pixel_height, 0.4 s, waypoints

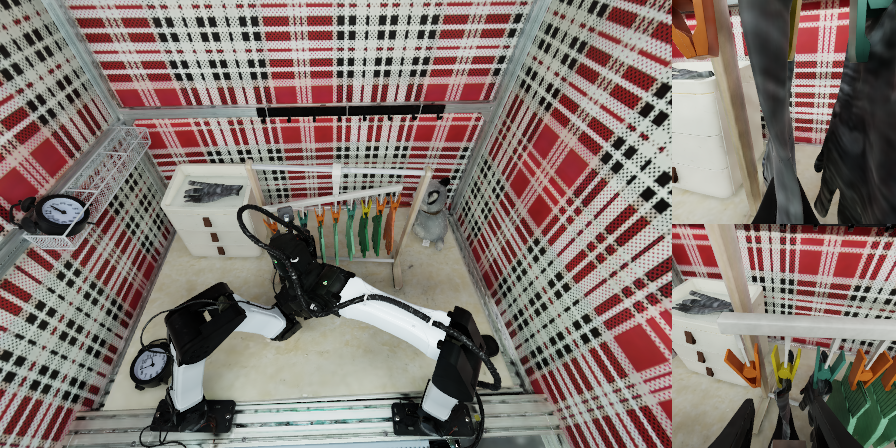R -118 550 464, -27 25 93, 96 -1 28, 41. L -127 688 512, -25 -10 96, 97 2 25, 5. Camera 885, 0 75 67, 100 0 0

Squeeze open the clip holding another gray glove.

R289233335500500500501 L293250200500500500495
